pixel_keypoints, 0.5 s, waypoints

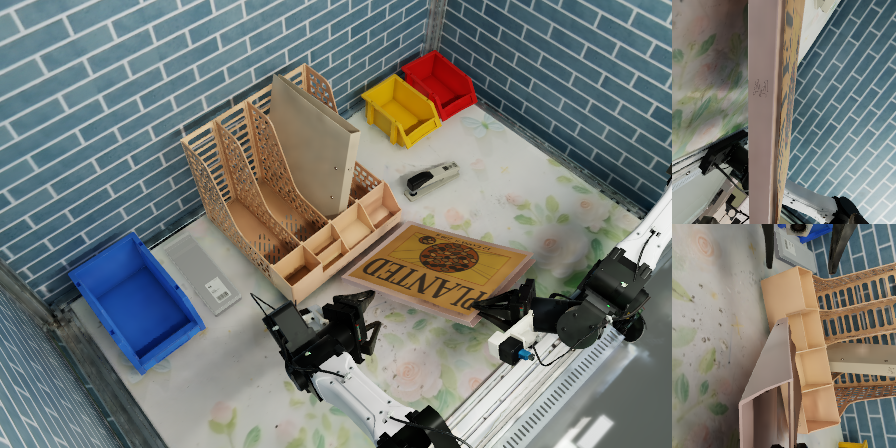R 250 145 1001, -87 -4 49, -21 -87 -45, 2. L 64 155 1034, 63 -38 68, -18 -92 -35, 57. Camera 1124, -1 -55 -84

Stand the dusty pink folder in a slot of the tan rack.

R716632488642631480641618484 L497681502536604504542655502
